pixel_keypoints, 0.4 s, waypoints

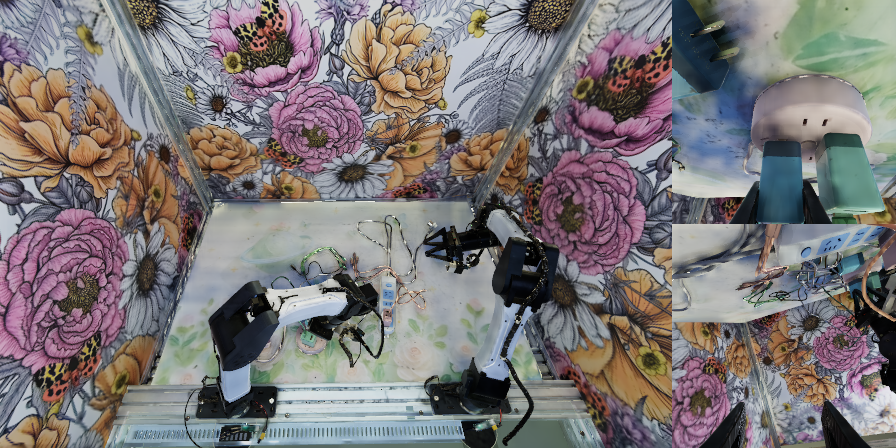R 286 74 877, -93 20 30, -15 55 -82, 52. L -60 287 823, -40 46 79, -33 73 -59, 26. Camera 887, 1 -64 -76

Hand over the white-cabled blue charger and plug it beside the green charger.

R633526499591525502593549491 L497641522480666519484648514
